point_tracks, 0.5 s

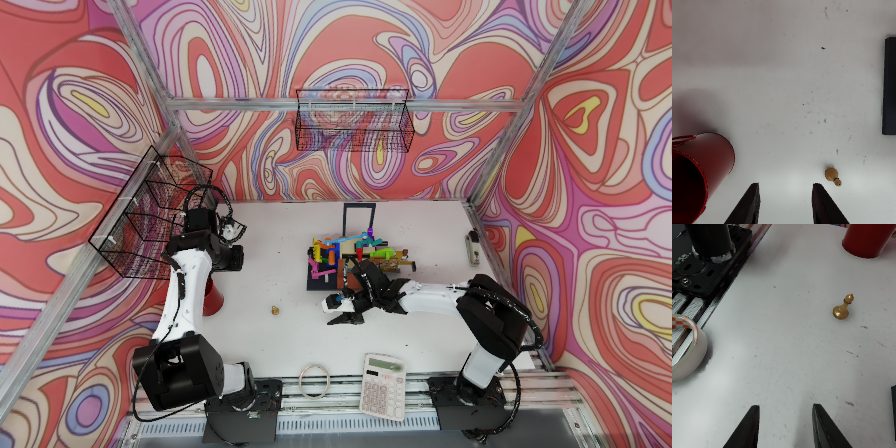R -19 274 815, -82 49 29, -27 -79 55, 33. L -296 112 802, 3 27 96, 100 -4 -2, 33. Camera 890, 1 -64 -77
0: (364.3, 299.9, 0.780)
1: (332.1, 325.2, 0.800)
2: (327.5, 307.7, 0.829)
10: (215.8, 255.6, 0.686)
11: (243.4, 262.0, 0.801)
12: (225.6, 262.6, 0.802)

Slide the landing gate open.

0: (337.0, 302.1, 0.819)
1: (301.1, 319.9, 0.830)
2: (300.2, 302.3, 0.860)
10: (215.8, 255.6, 0.686)
11: (243.6, 262.0, 0.801)
12: (225.5, 262.6, 0.802)
